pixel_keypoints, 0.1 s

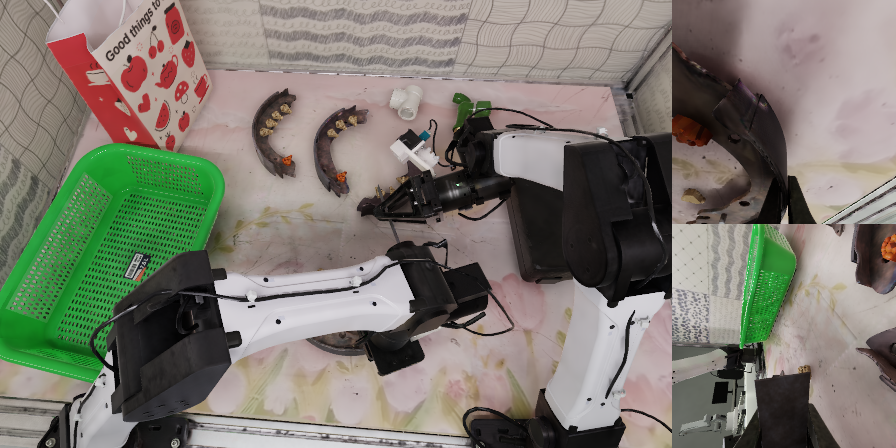R 77 -18 703, -94 29 20, 25 15 96, 26. L 62 184 663, -10 49 87, 35 83 -43, 5. Camera 711, -2 -45 -89

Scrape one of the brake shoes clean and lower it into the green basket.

R623450491547483507549486473 L554651507538695505532676502
